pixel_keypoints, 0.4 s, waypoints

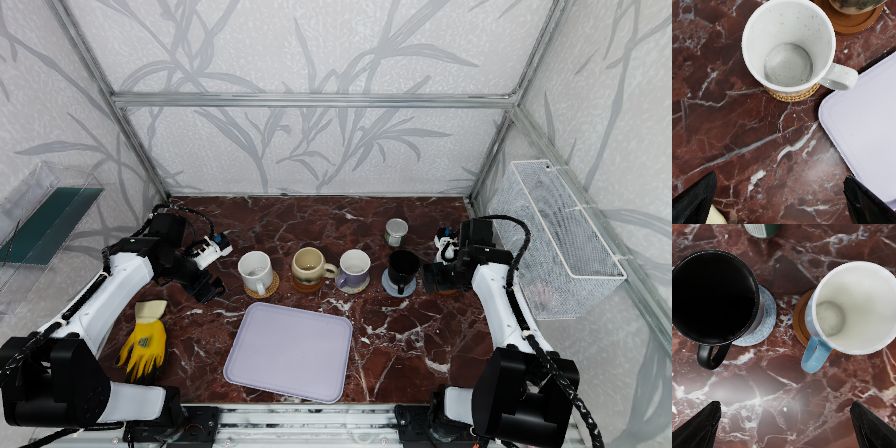R 273 141 828, -6 28 96, 99 -10 9, 93. L -317 142 825, 26 36 89, 71 55 -44, 92. Camera 877, 0 -64 -77

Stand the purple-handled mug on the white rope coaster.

R626571500583586499628578501 L343568501389609495365564503
